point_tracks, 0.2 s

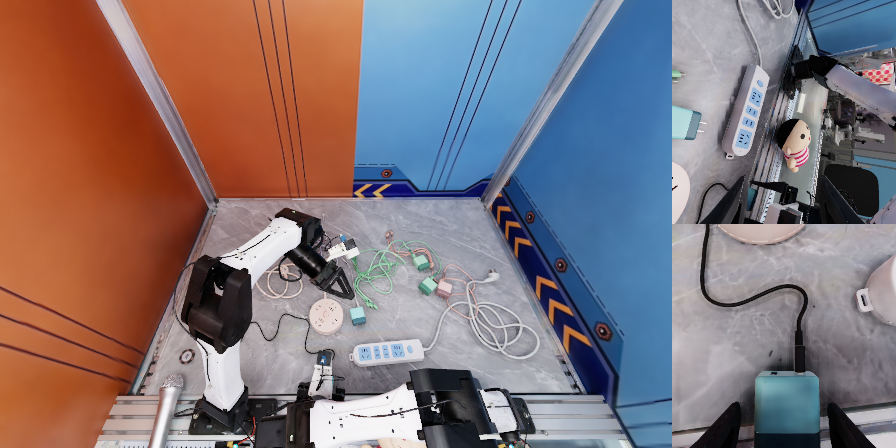R -32 417 658, 7 17 98, 99 9 -9, 62. L 25 174 651, 74 67 4, 23 -21 -95, 51. Camera 793, 0 -65 -76
0: (316.4, 416.5, 0.540)
1: (307.4, 387.8, 0.662)
2: (339.7, 392.6, 0.655)
10: (310.0, 261.7, 0.647)
11: (350.0, 294.6, 0.618)
12: (342.4, 293.3, 0.685)

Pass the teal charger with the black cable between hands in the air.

0: (316.7, 417.0, 0.541)
1: (307.8, 388.2, 0.663)
2: (340.0, 392.9, 0.656)
